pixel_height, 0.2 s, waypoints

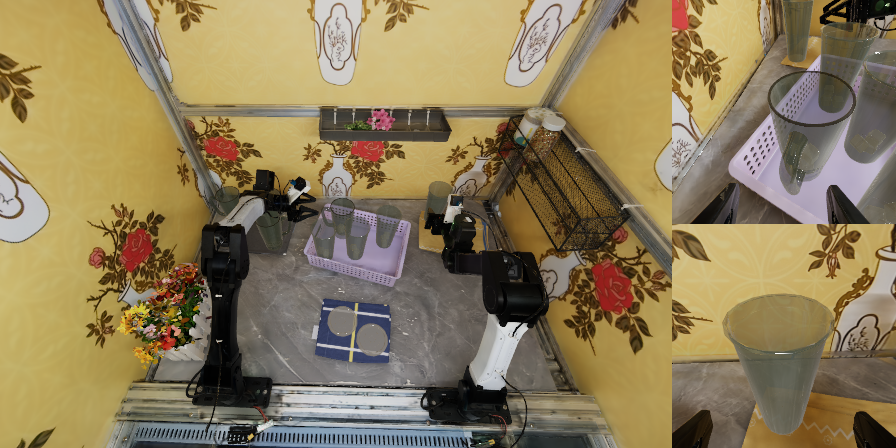R 361 744 657, 6 21 98, 100 1 -6, 90. L -87 733 678, 92 35 19, 19 4 -98, 55. Camera 883, -1 78 63, 100 1 0

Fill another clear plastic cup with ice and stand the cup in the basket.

R443212137500500499501 L314209144494504497499
